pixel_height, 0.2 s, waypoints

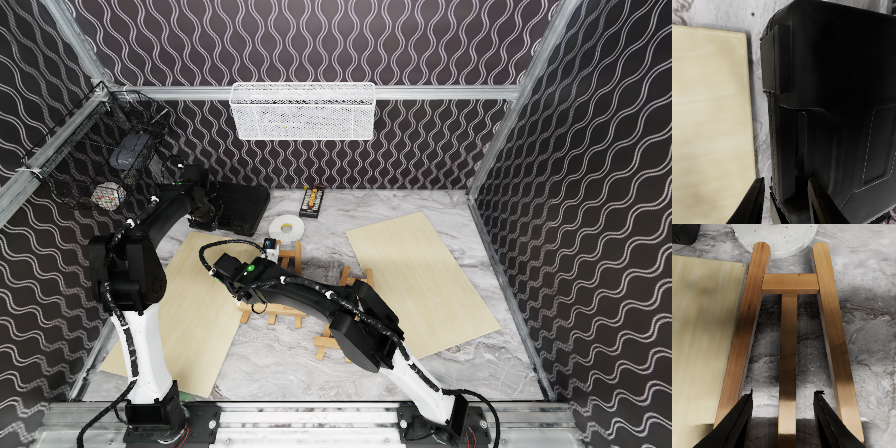R -174 727 383, 3 82 57, 100 2 -8, 45. L -392 716 591, -10 90 41, 19 -39 90, 34. Camera 800, 0 78 63, 100 0 0

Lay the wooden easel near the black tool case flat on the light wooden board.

R276280072500502498499 L214222081498499498499
